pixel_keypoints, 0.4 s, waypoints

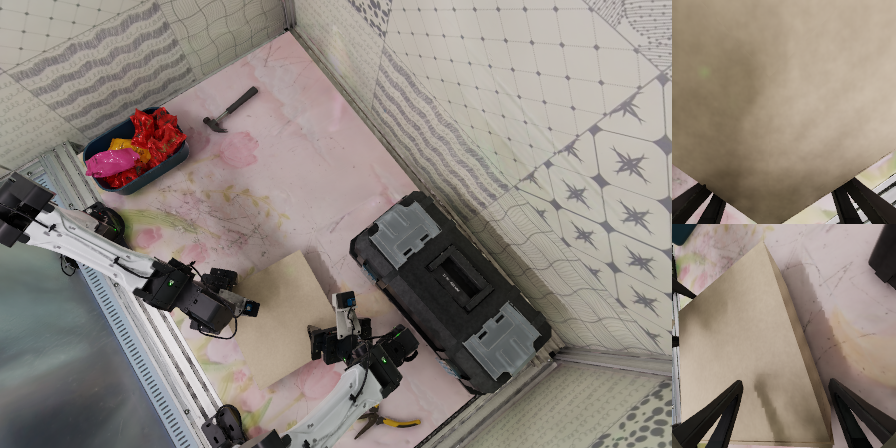R -13 232 846, -44 -22 87, 90 -10 43, 92. L -258 188 885, 21 31 93, -22 94 -26, 92. Camera 938, 1 -26 -96

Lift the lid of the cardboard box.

R519695499468664491514646501 L365611492388656491401585491
